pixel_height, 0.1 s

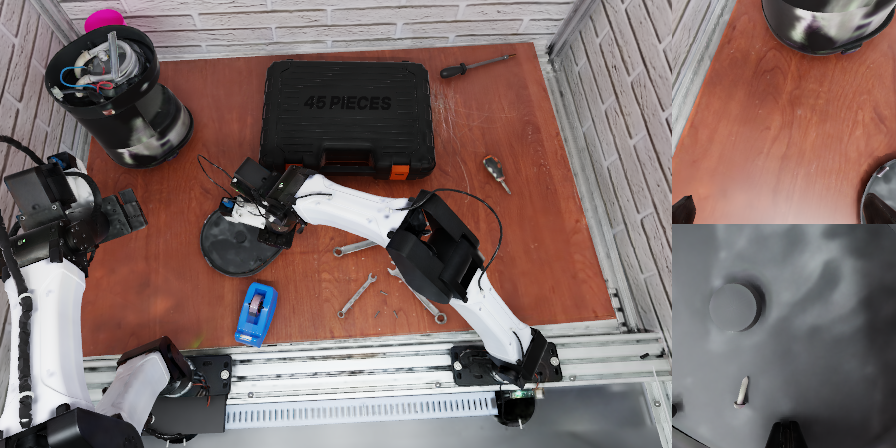R -123 838 296, -27 96 5, 20 0 98, 3. L -396 691 275, -20 83 52, 93 -1 37, 94. Camera 856, 1 94 35, 100 -1 0

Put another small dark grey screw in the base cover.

R269230026501501507497 L108215164
